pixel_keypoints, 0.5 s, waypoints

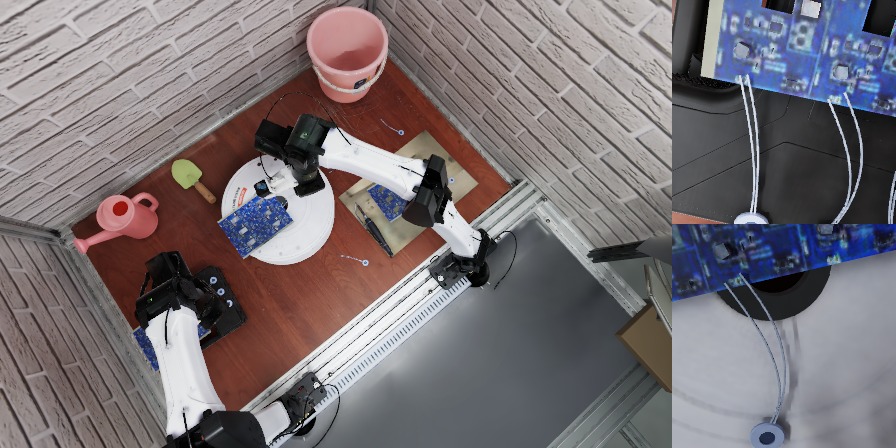R -84 -97 811, -14 25 96, -42 -89 18, 24. L -298 197 783, -6 28 96, -77 -62 14, 36. Camera 918, 0 -22 -98

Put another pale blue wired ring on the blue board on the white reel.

R504365558503413549500385554 L361617500372611499386631501
